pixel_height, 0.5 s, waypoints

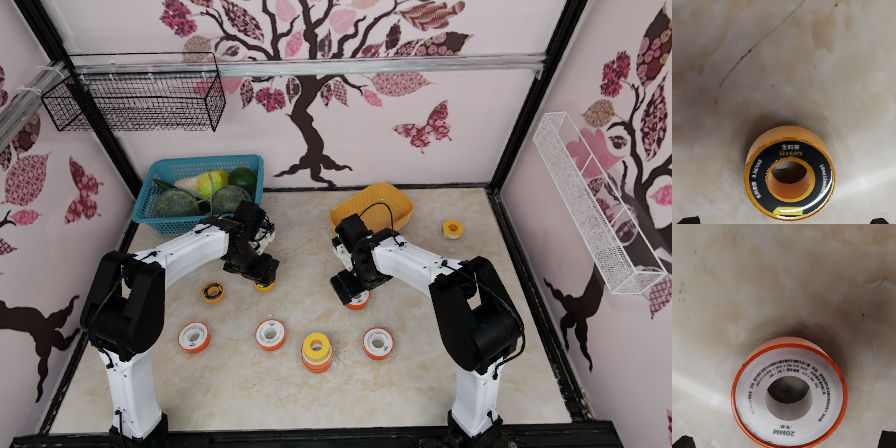R 38 806 474, -12 97 22, 86 -1 52, 88. L -215 815 520, 9 97 21, 93 0 -36, 75. Camera 875, -1 76 64, 100 2 0

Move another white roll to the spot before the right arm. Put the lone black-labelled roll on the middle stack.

R357295023498500500501 L263280021501500500499
